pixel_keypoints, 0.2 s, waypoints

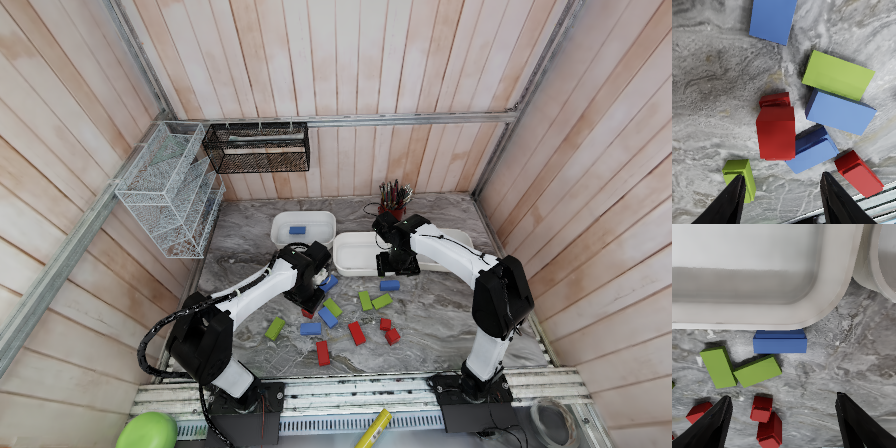R 183 156 876, 3 57 82, 100 -5 -1, 76. L -88 240 840, 2 60 80, 85 41 -33, 54. Camera 897, -2 -63 -78

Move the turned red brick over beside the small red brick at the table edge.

R564547500542575500575573500 L465592495483626495461605500
